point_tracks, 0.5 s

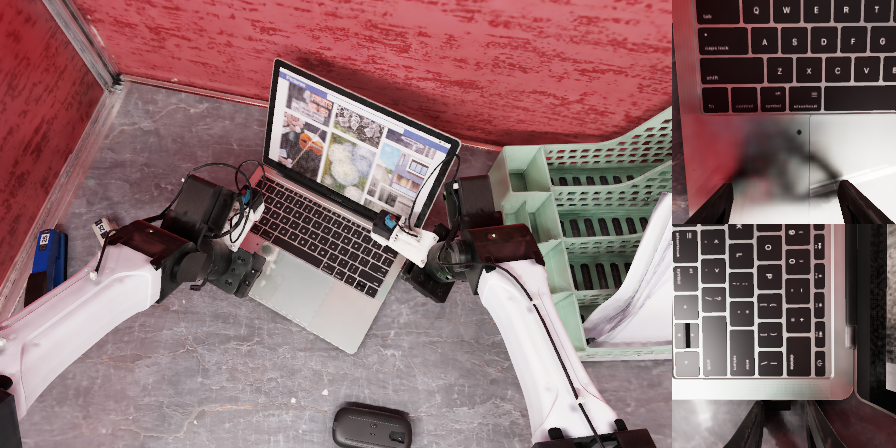R 122 71 780, -36 18 92, 49 -80 35, 33. L -160 59 776, 17 11 98, 87 46 -20, 76. Camera 761, -1 -39 -92
0: (454.9, 260.1, 0.670)
1: (404.3, 281.8, 0.771)
2: (418.7, 254.6, 0.789)
10: (203.4, 257.8, 0.658)
11: (261.5, 274.9, 0.766)
12: (212.1, 246.7, 0.785)

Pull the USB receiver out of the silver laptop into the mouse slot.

0: (452.3, 261.1, 0.668)
1: (406.7, 273.7, 0.775)
2: (412.3, 263.4, 0.782)
10: (204.5, 263.7, 0.667)
11: (259.5, 283.7, 0.775)
12: (211.0, 255.8, 0.794)
